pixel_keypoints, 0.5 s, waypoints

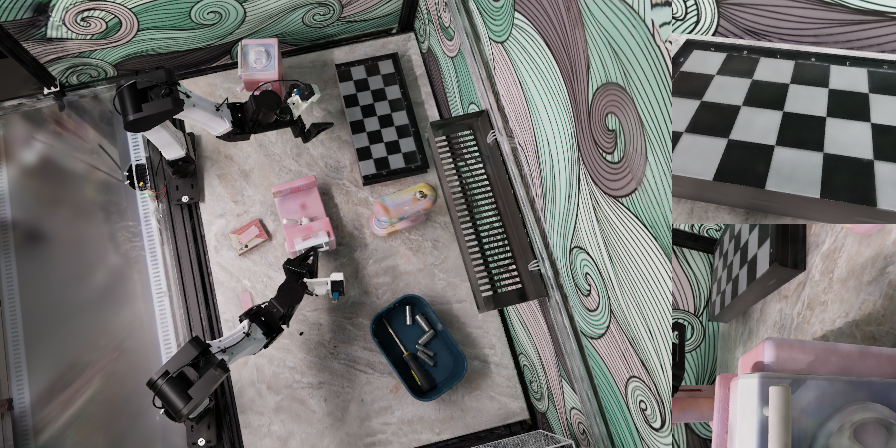R -53 69 1324, 40 -73 55, 11 63 77, 7. L -37 -295 1404, 87 -26 42, 38 89 -23, 93. Camera 1417, 0 -24 -97

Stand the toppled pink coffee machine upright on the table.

R436521401466488437469500424 L443342500494357500478302500
